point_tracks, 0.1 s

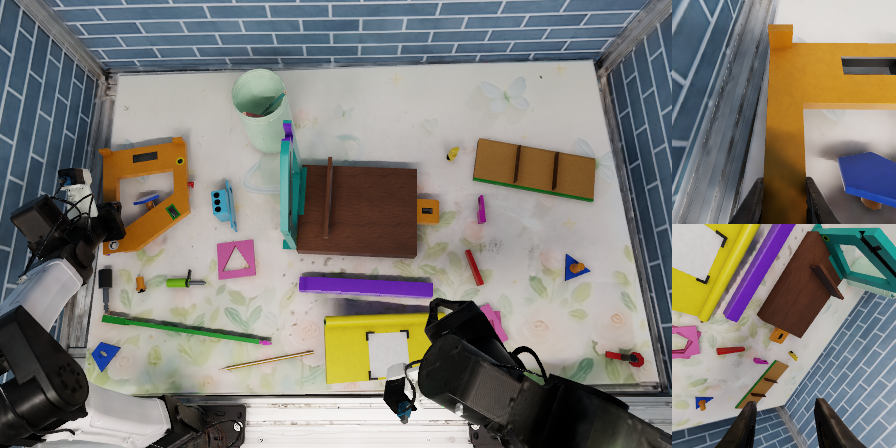R 147 124 562, -14 -31 94, -55 -77 -33, 41. L -466 -33 876, -8 -47 88, 99 -16 0, 28. Camera 868, -2 -26 -97
0: (490.8, 376.4, 0.449)
1: (457.4, 333.4, 0.572)
2: (436.3, 301.3, 0.552)
10: (83.8, 236.7, 0.770)
11: (121.2, 206.1, 0.876)
12: (98.1, 209.9, 0.876)

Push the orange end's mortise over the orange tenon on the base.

0: (460.7, 386.9, 0.444)
1: (435.9, 340.6, 0.567)
2: (414.5, 307.1, 0.546)
10: (69.8, 223.6, 0.703)
11: (108.0, 191.8, 0.806)
12: (97.8, 193.1, 0.807)
